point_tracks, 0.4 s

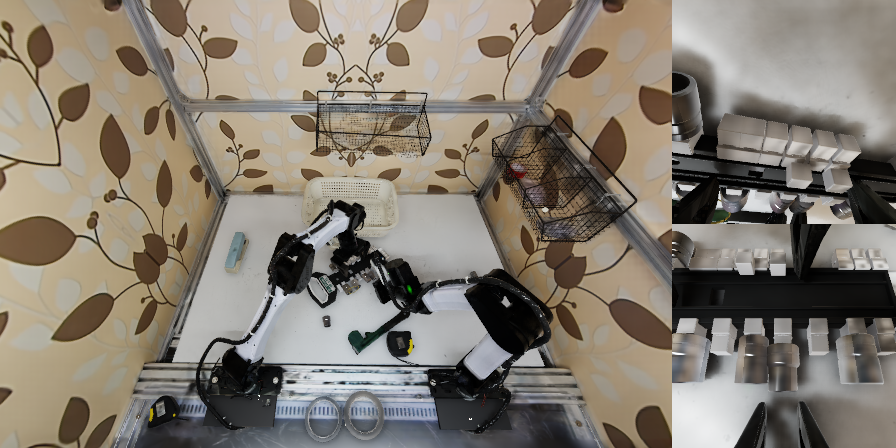R 145 204 952, -37 3 93, 84 -41 35, 20. L 64 145 980, 22 77 60, 68 -56 47, 89. Camera 890, -1 -62 -78
0: (398.1, 289.9, 0.840)
1: (373.5, 286.1, 0.945)
2: (382.6, 280.5, 0.959)
10: (347.2, 240.0, 0.908)
11: (363.7, 255.4, 1.006)
12: (343.7, 274.8, 0.955)

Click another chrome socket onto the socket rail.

0: (396.2, 286.7, 0.843)
1: (373.8, 282.1, 0.951)
2: (379.0, 279.0, 0.958)
10: (348.2, 243.6, 0.920)
11: (364.3, 259.4, 1.017)
12: (344.0, 278.3, 0.964)
